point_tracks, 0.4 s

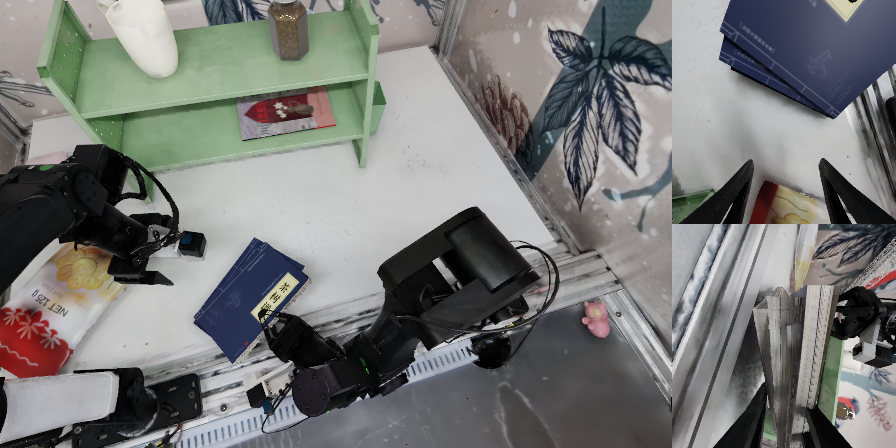R -116 166 655, -75 -44 50, -27 -49 -83, 29. L -286 68 651, 28 44 85, -10 89 -44, 68. Camera 714, 0 -49 -87
0: (319.2, 361.6, 0.595)
1: (275.2, 322.6, 0.676)
2: (263.6, 314.9, 0.635)
10: (117.8, 233.8, 0.549)
11: (164.0, 287.5, 0.632)
12: (178.6, 239.7, 0.671)

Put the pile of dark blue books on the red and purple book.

0: (303.4, 299.1, 0.592)
1: (246.8, 272.5, 0.645)
2: (242.9, 267.0, 0.628)
10: (102.2, 206.0, 0.525)
11: (180.7, 232.0, 0.627)
12: (178.2, 176.1, 0.621)
